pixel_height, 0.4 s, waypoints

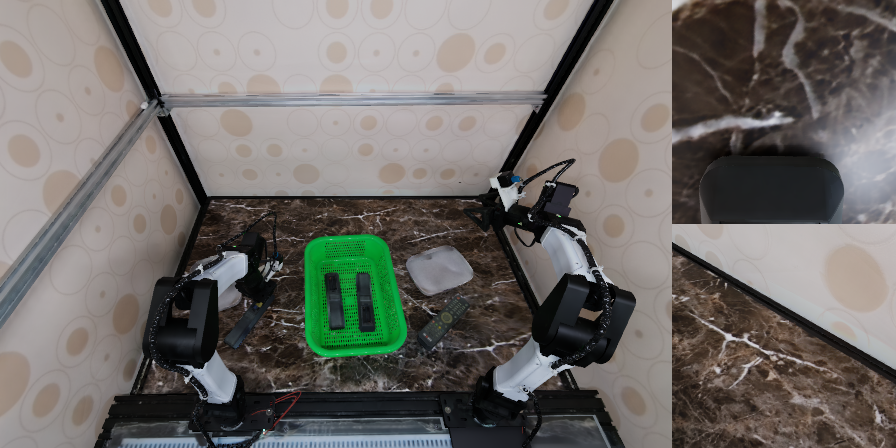R 396 607 588, -63 34 70, 74 0 67, 75. L -212 839 424, 6 99 10, 88 -1 -48, 9. Camera 881, 1 76 65, 100 -1 0

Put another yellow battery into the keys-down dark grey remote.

R476205274500500500499 L263297041500500500515
